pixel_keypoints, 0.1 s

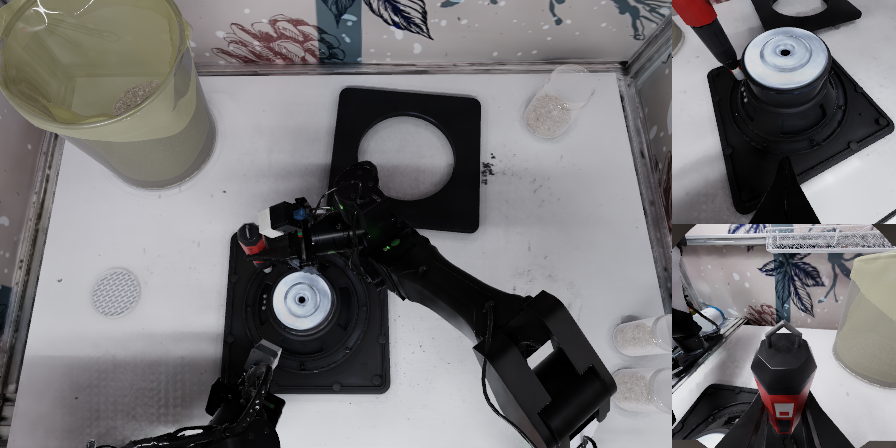R -120 32 714, -98 17 13, -12 -94 31, 32. L -103 225 741, 31 -40 86, 90 41 -13, 0. Camera 848, -1 -31 -95

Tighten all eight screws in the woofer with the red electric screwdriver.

R499521528424551544424532532 L394811500439725500427716500
